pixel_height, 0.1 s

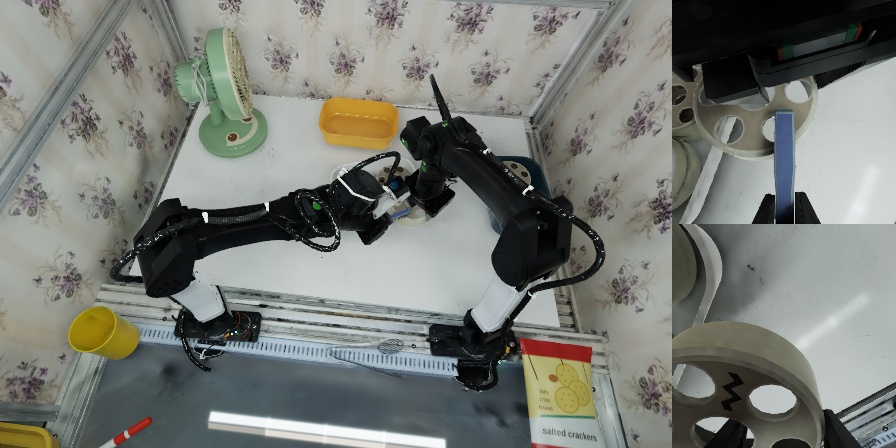R 205 742 453, 3 100 -2, 69 -4 -73, 42. L 117 719 415, 67 67 34, 45 0 -89, 10. Camera 894, 0 87 49, 100 0 0

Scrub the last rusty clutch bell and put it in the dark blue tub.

R419209152501500503458 L387217181500500499490
